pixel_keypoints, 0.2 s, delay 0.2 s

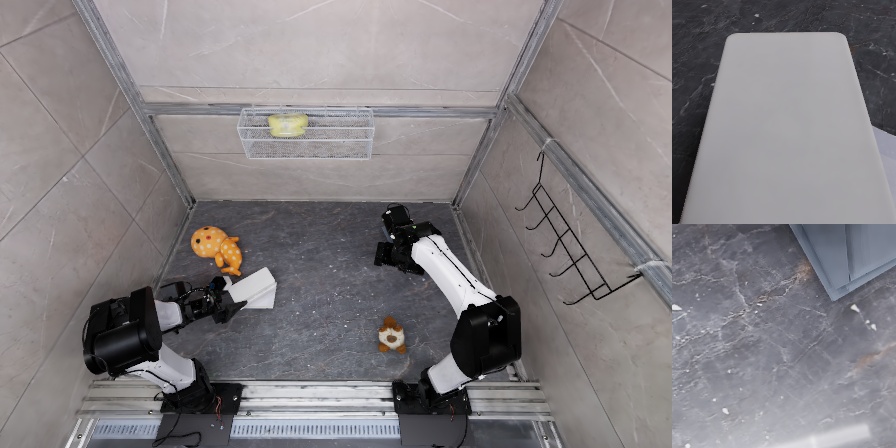R 186 121 862, 8 37 92, 97 20 -16, 90. L -315 230 916, 72 -18 67, 60 64 -48, 65. Camera 894, 1 -65 -76

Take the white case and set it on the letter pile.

R566543500542553501581566499 L365630500407618506401602487
